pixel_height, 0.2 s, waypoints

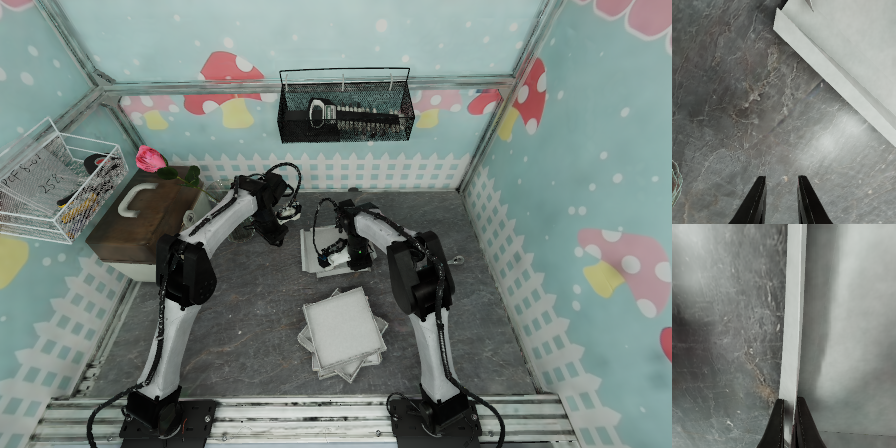R 61 774 444, 1 100 -2, -24 2 97, 7. L -189 727 509, 6 100 7, 73 0 -69, 20. Camera 796, 0 78 62, 100 0 0

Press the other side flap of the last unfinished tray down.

R342269026501468501496 L262243069495486505499
